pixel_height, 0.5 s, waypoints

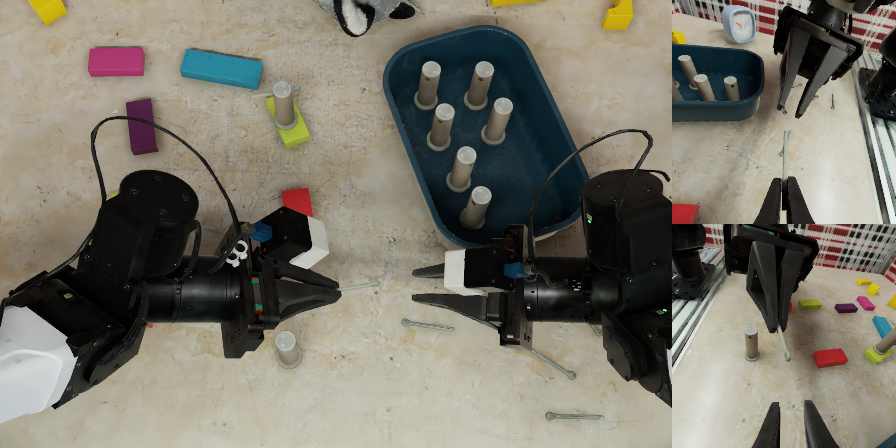R 80 741 225, -93 34 13, 8 -16 98, 15. L -14 734 217, 90 42 10, 17 -13 -98, 3. Camera 853, 0 93 36, 100 0 0

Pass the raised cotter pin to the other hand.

R409299106483491518501 L326300105515522501497
